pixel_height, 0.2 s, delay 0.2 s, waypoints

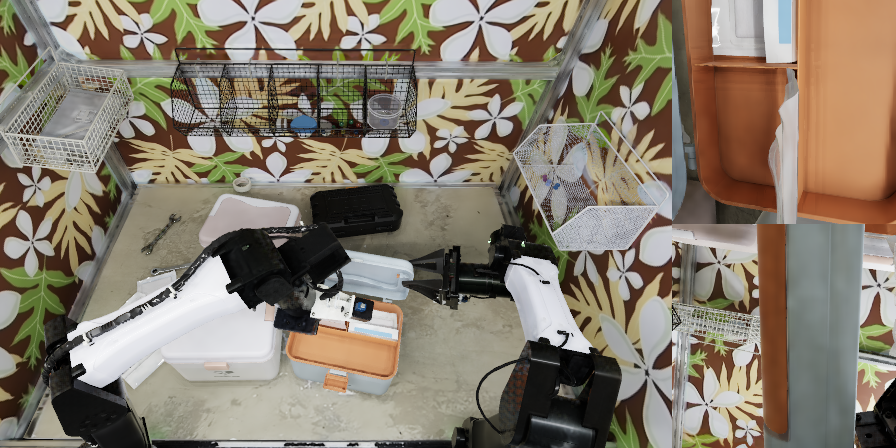R 139 632 387, -95 21 22, -20 15 -97, 40. L -37 634 313, 22 95 23, -20 27 -94, 1. Camera 876, 0 78 63, 100 0 0

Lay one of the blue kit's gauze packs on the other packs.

R410274244499500500499 L316311240500500501499
